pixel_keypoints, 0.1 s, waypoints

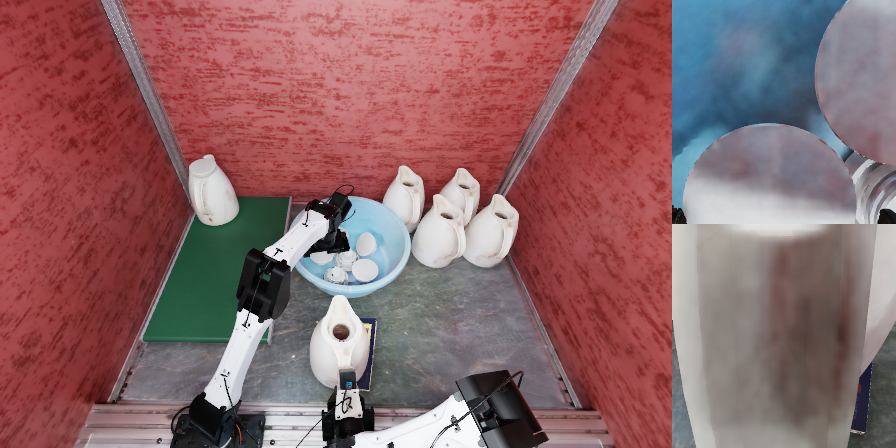R 16 369 685, -7 -24 97, 100 -4 6, 23. L -38 87 996, -8 44 89, 98 -13 15, 89. Camera 867, 3 -67 -74

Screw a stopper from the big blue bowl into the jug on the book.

R513823500503749501512749499 L489520511505538510468546509
